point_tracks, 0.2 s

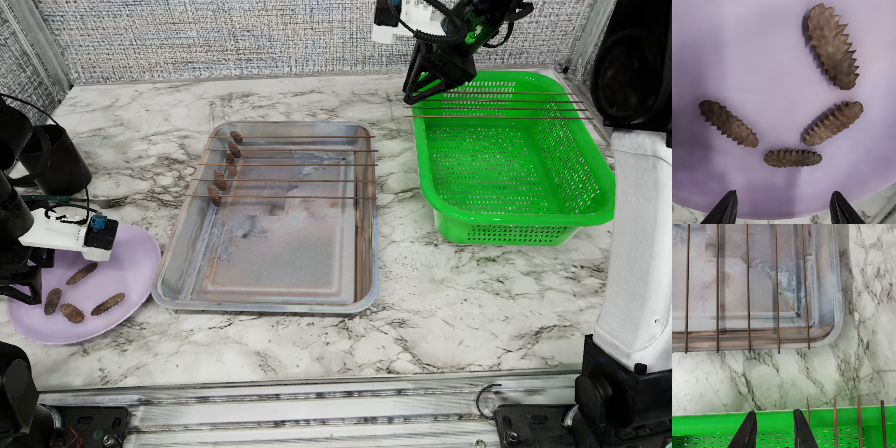R 111 -194 612, -50 51 70, 8 -78 62, 20. L -387 70 544, -9 69 72, 18 72 -67, 54. Camera 500, -2 -66 -75
0: (472.1, 22.2, 0.528)
1: (412.5, 99.4, 0.600)
2: (411.6, 83.6, 0.624)
10: (-8.6, 212.1, 0.458)
11: (29.2, 301.7, 0.519)
12: (46.3, 255.6, 0.569)

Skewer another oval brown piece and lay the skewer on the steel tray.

0: (498.9, 21.5, 0.535)
1: (435.9, 98.0, 0.604)
2: (433.5, 83.1, 0.629)
10: (-4.9, 221.1, 0.463)
11: (29.4, 310.1, 0.522)
12: (47.4, 264.3, 0.572)
